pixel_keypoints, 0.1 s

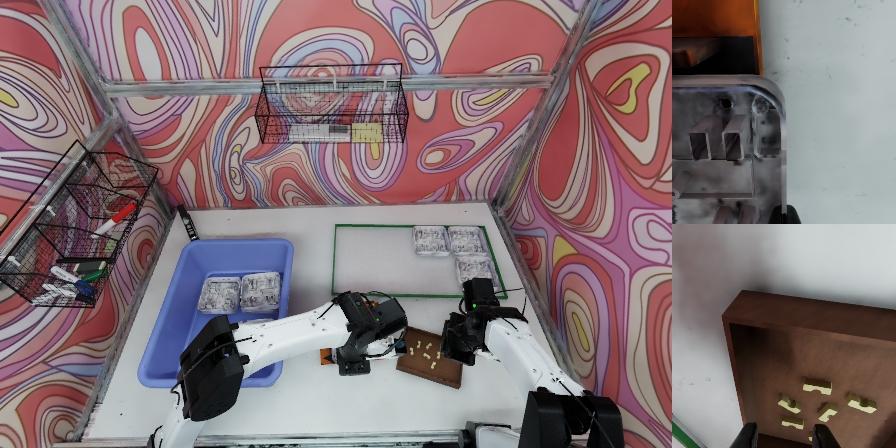R 264 290 830, -16 47 87, -29 82 -49, 27. L 33 312 792, -2 59 81, 7 81 -59, 2. Camera 873, -3 -66 -75

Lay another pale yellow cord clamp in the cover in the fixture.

R633665502610665503607698498 L518677500515707503514696497
